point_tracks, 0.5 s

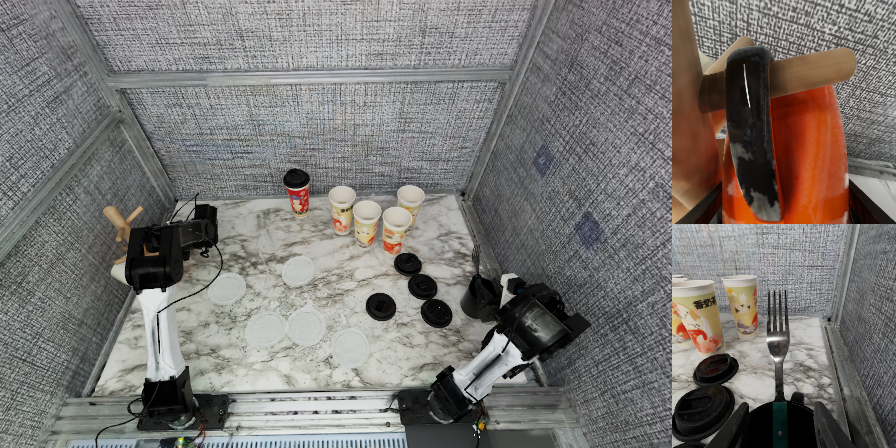R 406 162 853, -16 -69 71, 99 -12 11, 45. L -562 75 1021, -95 19 24, -6 -89 46, 76. Camera 874, -2 -66 -75
0: (511.9, 325.2, 0.768)
1: (475.7, 286.2, 0.849)
2: (498.4, 282.7, 0.856)
10: (192.6, 240.5, 0.992)
11: (164.0, 233.8, 1.043)
12: (158.4, 261.4, 0.999)

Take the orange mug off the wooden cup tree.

0: (511.9, 325.1, 0.768)
1: (475.7, 286.1, 0.849)
2: (498.5, 282.7, 0.857)
10: (192.2, 239.3, 0.989)
11: (162.1, 237.7, 1.030)
12: (158.9, 254.0, 1.005)
